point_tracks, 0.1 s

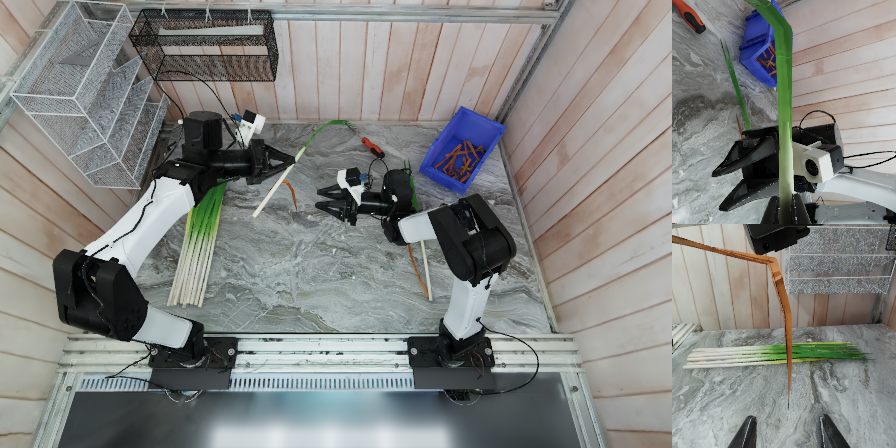R -35 -61 856, -100 -9 5, 10 -86 50, 31. L -103 -138 773, 89 -12 43, 40 -25 -88, 8. Camera 895, 1 -48 -88
0: (371.0, 203.1, 0.850)
1: (320.3, 207.8, 0.843)
2: (322.8, 190.3, 0.868)
10: (233.1, 163.7, 0.721)
11: (290.7, 158.7, 0.760)
12: (287.1, 163.9, 0.785)

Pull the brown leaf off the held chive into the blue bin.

0: (353.5, 202.1, 0.853)
1: (302.9, 206.3, 0.848)
2: (306.3, 188.8, 0.874)
10: (233.1, 163.7, 0.721)
11: (290.5, 158.9, 0.761)
12: (287.3, 163.7, 0.784)
